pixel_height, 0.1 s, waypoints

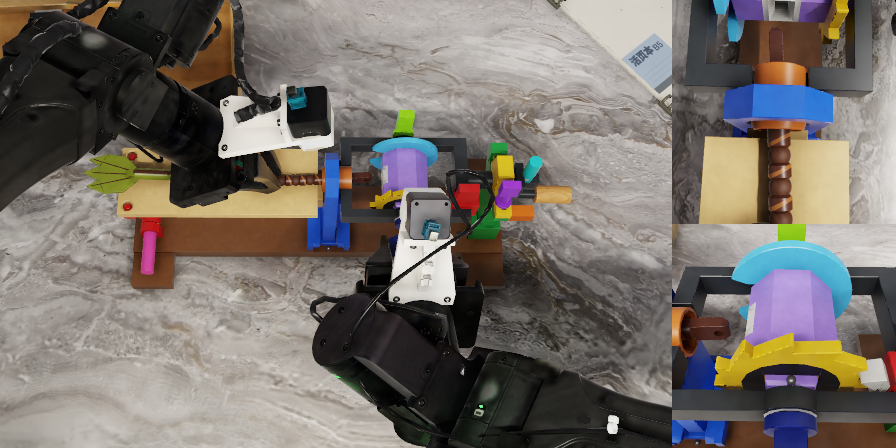R 81 725 259, -2 51 86, 100 2 1, 36. L -43 710 323, 57 82 0, 2 -1 -100, 9. Camera 834, 2 93 36, 100 -3 0

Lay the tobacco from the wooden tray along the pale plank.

R408250109501500499464 L269172126502499499491
